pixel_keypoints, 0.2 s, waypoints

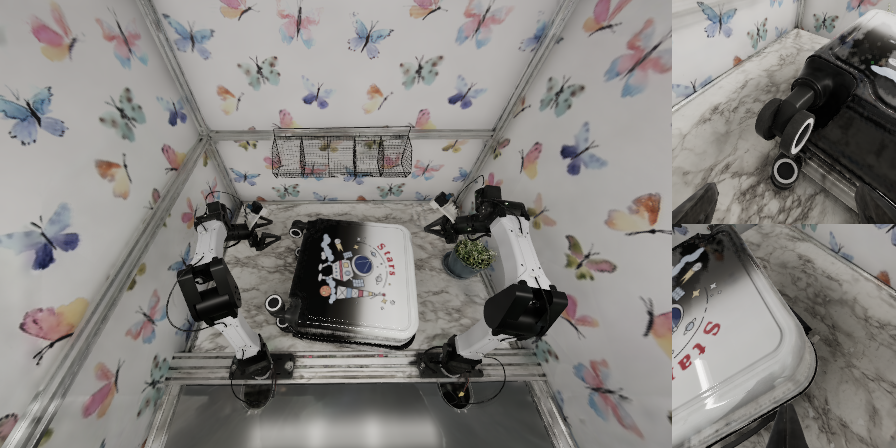R 307 17 768, -71 13 69, 55 -52 66, 0. L -229 22 836, 81 -5 59, 49 60 -63, 93. Camera 897, 0 -63 -78

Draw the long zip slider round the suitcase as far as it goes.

R630499512590511511592506511 L402513514442526515431493517
